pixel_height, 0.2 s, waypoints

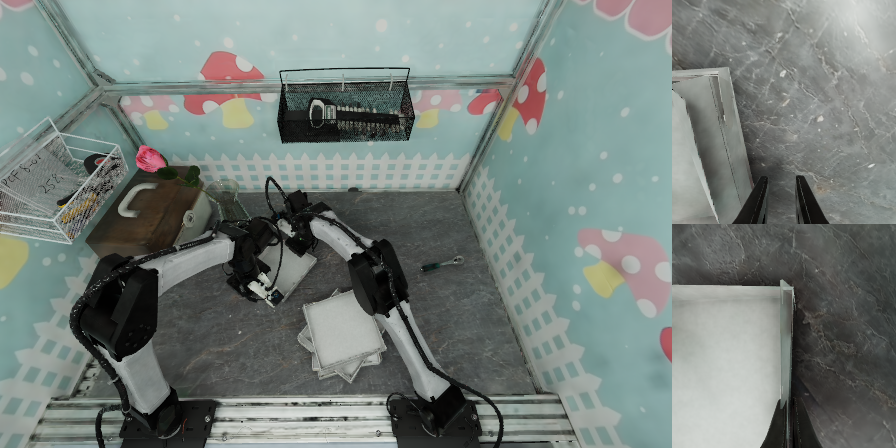R -128 765 512, -33 92 21, 54 0 84, 4. L -235 753 355, -2 100 -3, -61 -4 -79, 17. Camera 796, 0 78 62, 100 0 0

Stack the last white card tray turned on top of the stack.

R297248030500500500496 L259285043502498499499
